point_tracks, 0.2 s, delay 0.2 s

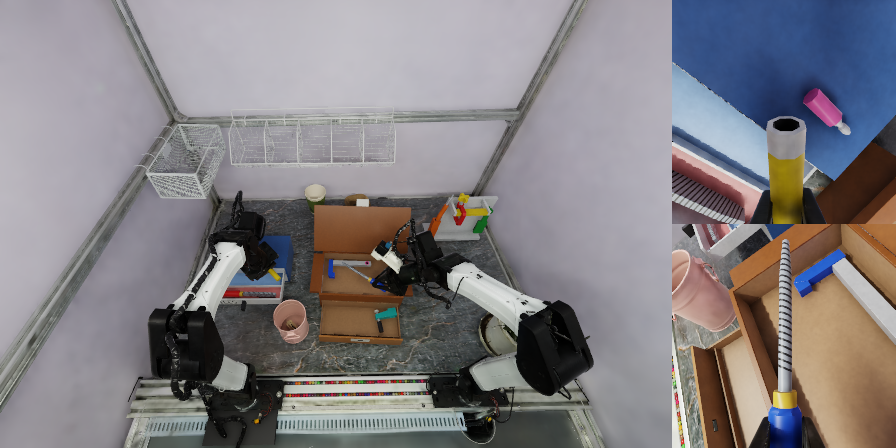R 123 175 820, -75 33 57, 43 -41 80, 17. L -213 137 857, 10 39 91, 70 -68 22, 15. Camera 888, -1 -63 -77
0: (413.7, 273.4, 0.752)
1: (375.2, 286.3, 0.805)
2: (379.1, 278.9, 0.835)
10: (253.7, 257.0, 0.748)
11: (272.1, 263.9, 0.861)
12: (263.6, 271.9, 0.853)

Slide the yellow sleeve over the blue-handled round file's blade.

0: (414.4, 278.0, 0.736)
1: (372.2, 285.2, 0.781)
2: (374.2, 282.4, 0.799)
10: (256.0, 257.5, 0.732)
11: (277.1, 259.5, 0.846)
12: (271.4, 262.3, 0.848)
